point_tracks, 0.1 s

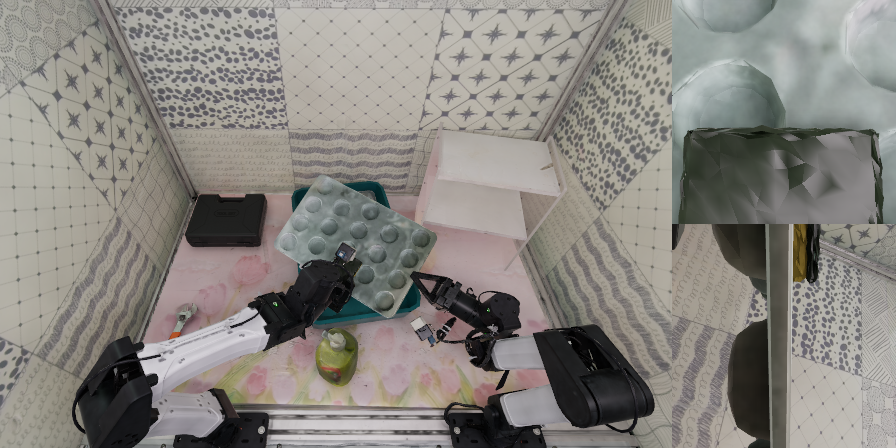R 189 125 779, -82 -50 26, -12 -29 -95, 3. L 11 117 785, 40 -27 87, 83 52 -22, 51. Camera 884, 0 -64 -77
0: (464.0, 306.6, 0.747)
1: (416.2, 278.1, 0.790)
2: (417.3, 276.7, 0.768)
10: (317.5, 297.1, 0.681)
11: (353.0, 281.9, 0.778)
12: (328.1, 265.3, 0.793)

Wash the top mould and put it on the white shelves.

0: (465.1, 305.8, 0.742)
1: (417.3, 276.3, 0.780)
2: (418.4, 275.4, 0.760)
10: (331.1, 304.5, 0.674)
11: (363.1, 286.1, 0.773)
12: (338.7, 271.4, 0.787)
